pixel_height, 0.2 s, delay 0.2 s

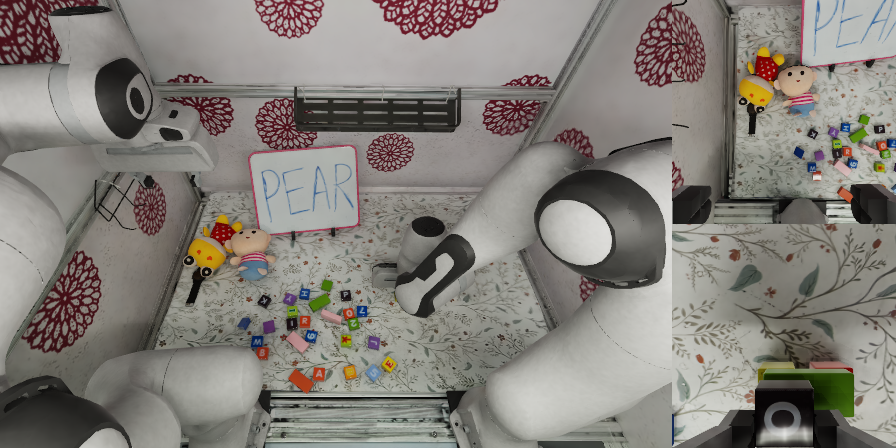R 201 818 436, 0 100 -1, 100 0 -2, 29. L -314 422 454, 0 100 0, 100 0 2, 78. Camera 888, 0 77 64, 100 0 0

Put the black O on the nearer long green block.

R404289065500500500489 L172181466500500500501
